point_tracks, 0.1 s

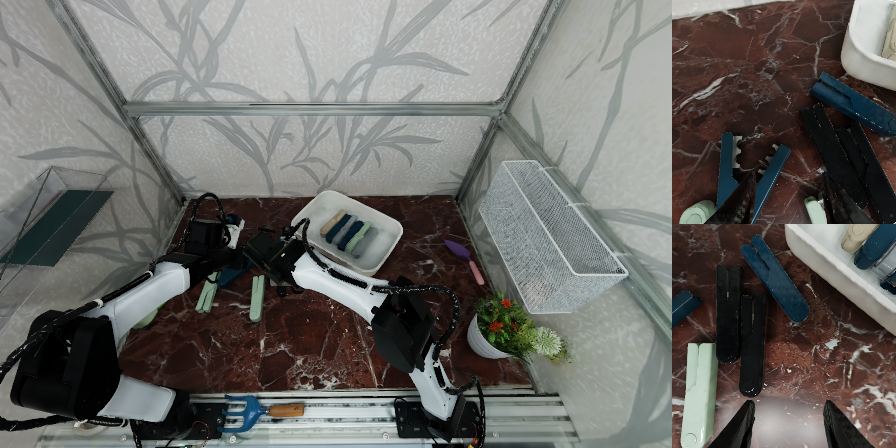R -120 134 761, -6 17 98, 99 -7 8, 46. L -284 84 815, 18 -4 98, 97 15 -18, 47. Camera 795, 0 -64 -77
0: (289.0, 271.1, 0.643)
1: (281.9, 272.2, 0.758)
2: (305.3, 270.2, 0.763)
10: (218.8, 257.9, 0.697)
11: (253.0, 253.5, 0.810)
12: (233.1, 249.8, 0.821)

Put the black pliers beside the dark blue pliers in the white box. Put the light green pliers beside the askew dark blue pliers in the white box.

0: (278.2, 273.5, 0.659)
1: (274.4, 274.5, 0.776)
2: (297.4, 272.6, 0.779)
10: (196.5, 275.7, 0.678)
11: (231.6, 263.9, 0.793)
12: (210.3, 262.1, 0.799)
